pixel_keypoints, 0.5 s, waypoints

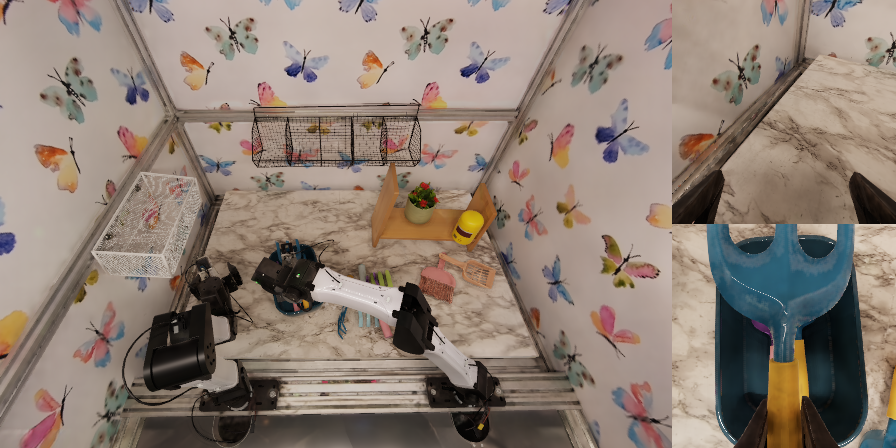R -122 174 831, -14 11 98, 97 -20 16, 22. L -384 154 894, -44 -48 76, 88 -38 28, 93. Camera 902, 0 -62 -79

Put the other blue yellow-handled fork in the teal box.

R456594569454597558460595554 L385610500398561500362583501
